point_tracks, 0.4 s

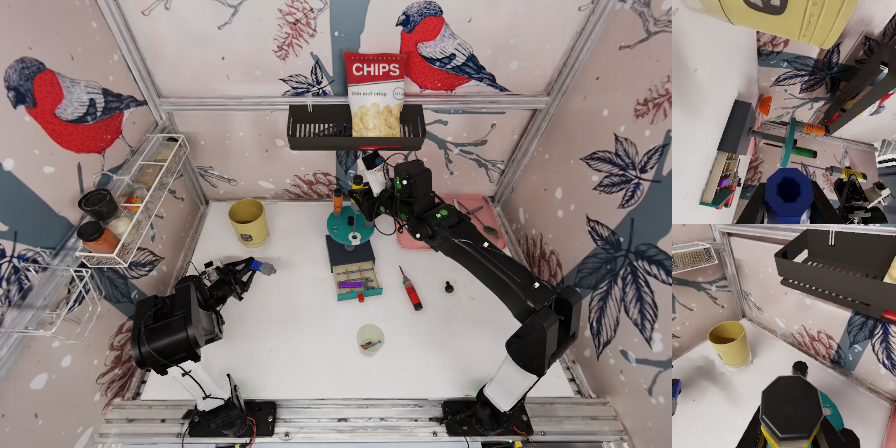R 52 -82 773, -63 -31 71, 74 -50 44, 26. L -239 116 886, 61 -56 56, -13 -77 -63, 26. Camera 885, 0 -65 -76
0: (393.8, 203.8, 0.688)
1: (350.3, 195.3, 0.763)
2: (363.5, 186.9, 0.783)
10: (217.3, 293.7, 0.819)
11: (249.5, 259.1, 0.872)
12: (254.3, 270.1, 0.901)

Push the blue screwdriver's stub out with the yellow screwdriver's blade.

0: (393.9, 203.9, 0.688)
1: (354.1, 193.0, 0.769)
2: (359.9, 189.3, 0.778)
10: (216.9, 293.4, 0.817)
11: (250.0, 261.5, 0.879)
12: (252.1, 266.3, 0.892)
